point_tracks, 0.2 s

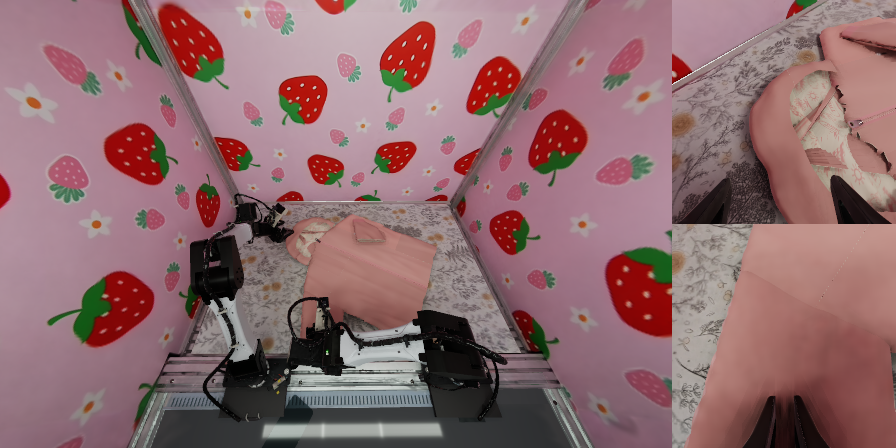R -53 341 688, -19 5 98, 98 1 19, 14. L -221 16 904, 60 -5 80, 69 55 -48, 73. Camera 799, 0 -64 -77
0: (325.0, 344.1, 0.570)
1: (315.1, 325.7, 0.684)
2: (325.2, 324.8, 0.691)
10: (262.2, 229.5, 0.808)
11: (292.3, 233.5, 0.881)
12: (280.4, 221.9, 0.926)

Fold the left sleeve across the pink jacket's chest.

0: (331.1, 330.2, 0.566)
1: (318.0, 320.9, 0.674)
2: (323.9, 321.2, 0.679)
10: (262.2, 229.5, 0.808)
11: (292.4, 233.5, 0.881)
12: (280.4, 221.8, 0.926)
